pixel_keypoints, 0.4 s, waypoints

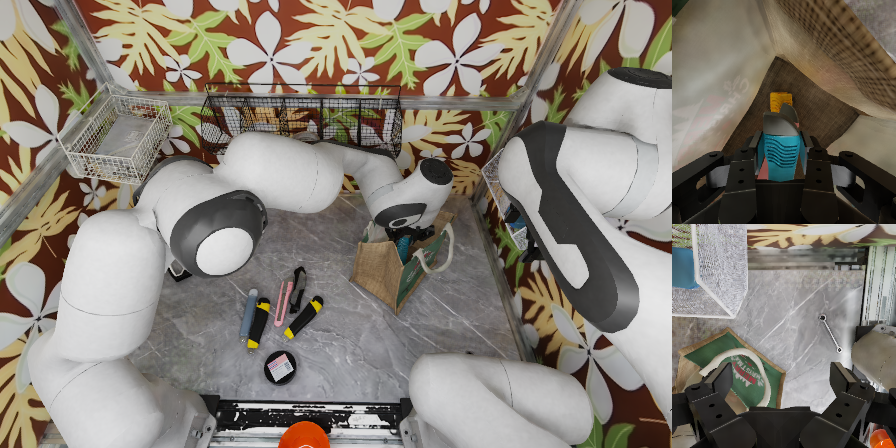R 353 29 633, 1 60 80, -1 80 -60, 85. L 196 46 935, -1 46 89, 100 9 -3, 31. Camera 887, 1 -63 -77

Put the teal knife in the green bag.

R711461500 L576501515570529514563529513
